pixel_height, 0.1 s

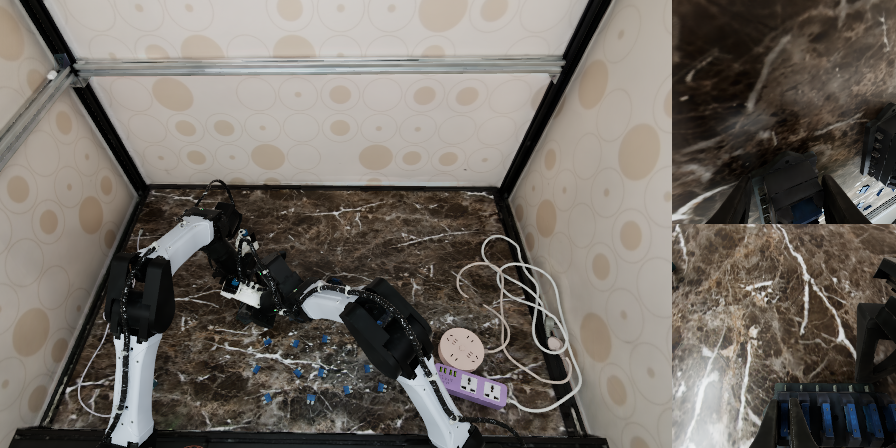R -232 886 428, -76 64 9, 13 1 99, 9. L -231 904 507, 37 92 -16, 91 -39 -13, 49. Camera 929, -1 79 62, 100 1 0

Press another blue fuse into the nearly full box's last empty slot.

R244308061502499503499 L249286025500500500494
